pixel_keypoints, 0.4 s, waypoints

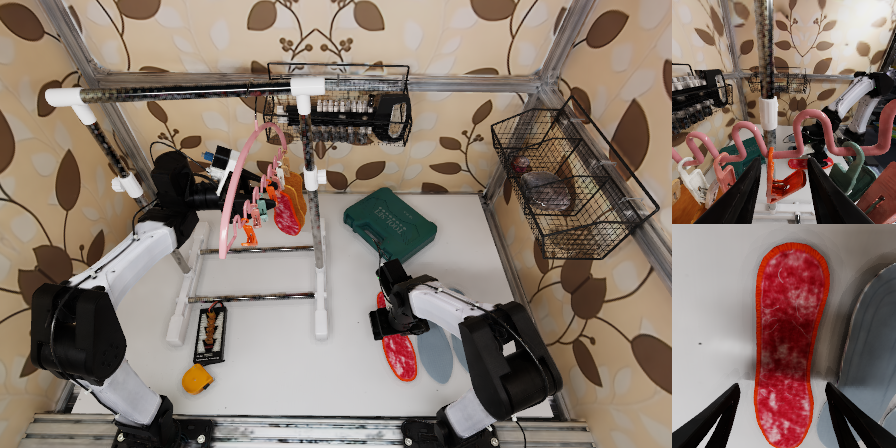R 149 268 895, -2 54 84, 99 -13 11, 87. L -135 -59 718, 100 -3 3, 4 75 -65, 49. Camera 887, 0 -64 -77

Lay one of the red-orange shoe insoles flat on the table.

R563625437530644455576634453 L370463487429480484432441490
